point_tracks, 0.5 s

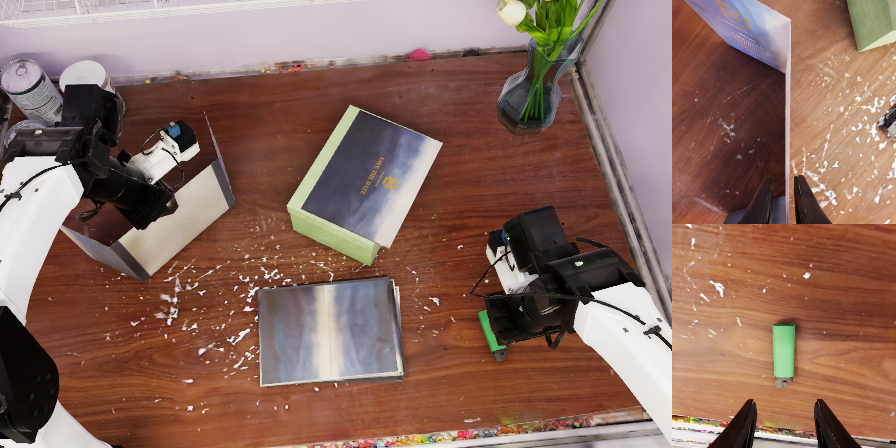R 248 140 798, -3 34 94, 97 -20 10, 44. L -256 -31 837, 26 19 95, 72 62 -32, 18. Camera 874, -2 -43 -90
0: (540.5, 305.1, 0.685)
1: (488.2, 326.8, 0.795)
2: (530.0, 317.0, 0.801)
10: (115.1, 182.3, 0.723)
11: (173.4, 211.0, 0.831)
12: (157.7, 195.6, 0.843)

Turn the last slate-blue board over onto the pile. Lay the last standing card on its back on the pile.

0: (554.2, 280.0, 0.692)
1: (475.8, 291.0, 0.789)
2: (513.3, 292.1, 0.812)
10: (113.8, 185.4, 0.718)
11: (173.0, 213.0, 0.826)
12: (157.1, 197.6, 0.838)
